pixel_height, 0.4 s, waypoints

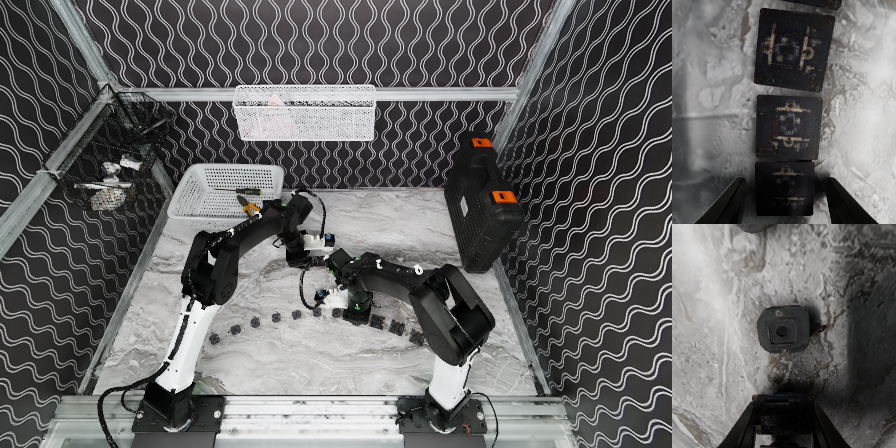R 58 855 362, 1 100 -1, 22 1 98, 37. L -98 864 551, 24 97 1, 10 -2 -99, 56. Camera 879, 0 78 63, 100 0 0

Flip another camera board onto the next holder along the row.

R357316023500500500498 L306260015500500500498
